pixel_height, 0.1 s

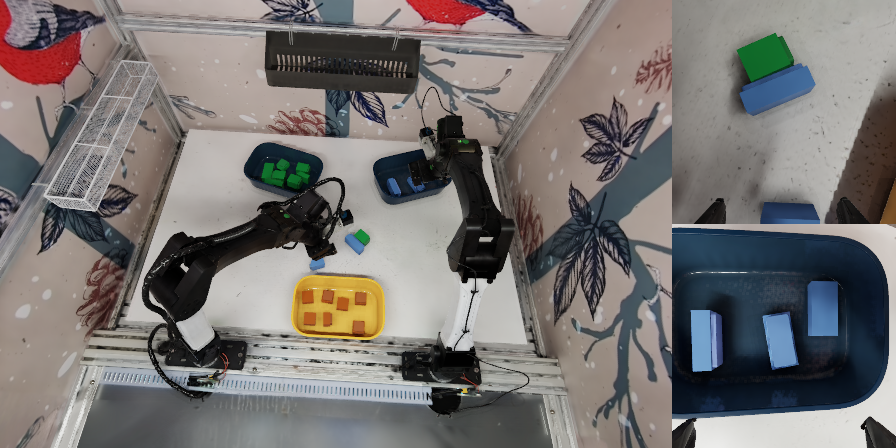R 297 836 630, -2 91 42, 96 -11 27, 90. L 3 886 421, 49 86 18, 35 0 -94, 58. Camera 978, 2 88 48, 100 -2 0

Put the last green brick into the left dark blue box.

R429173142500500500501 L348234099488478515509
